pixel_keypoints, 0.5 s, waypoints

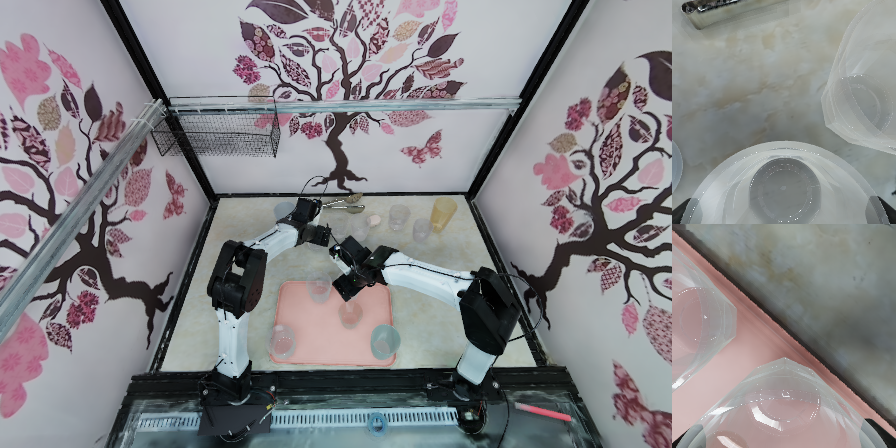R 43 185 863, -24 37 90, 75 -52 41, 82. L -78 33 1013, 19 6 98, 95 25 -20, 89. Camera 887, -1 -62 -78

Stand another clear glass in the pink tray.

R525580521503604521524578515 L469511500492517501468507499
